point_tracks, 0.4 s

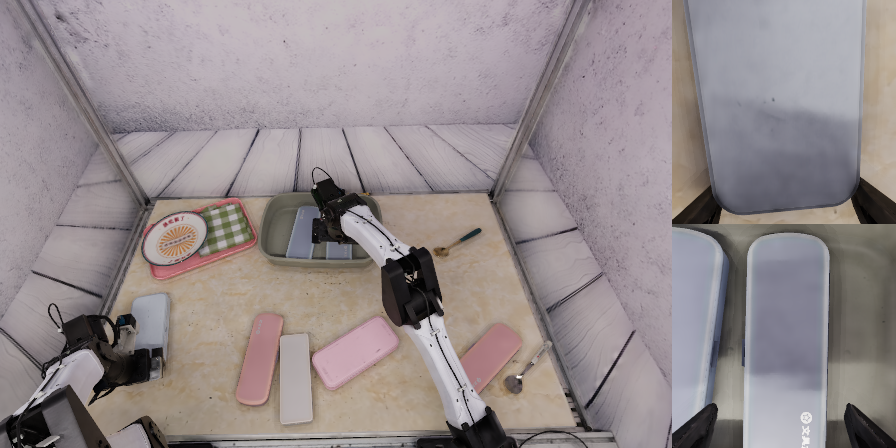R 7 37 1058, 0 26 96, 100 3 -1, 89. L -446 335 855, -1 39 92, 98 -18 9, 88. Camera 890, -1 -65 -76
0: (338.8, 226.0, 0.943)
1: (319.4, 236.5, 1.059)
2: (357.7, 237.5, 1.058)
10: (113.6, 368.4, 0.744)
11: (165.7, 364.9, 0.860)
12: (117.4, 375.1, 0.850)

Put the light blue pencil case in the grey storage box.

0: (338.7, 221.6, 0.897)
1: (319.8, 231.6, 1.016)
2: (360.1, 232.2, 1.012)
10: (111.5, 363.5, 0.730)
11: (160.9, 360.1, 0.848)
12: (116.0, 369.6, 0.836)
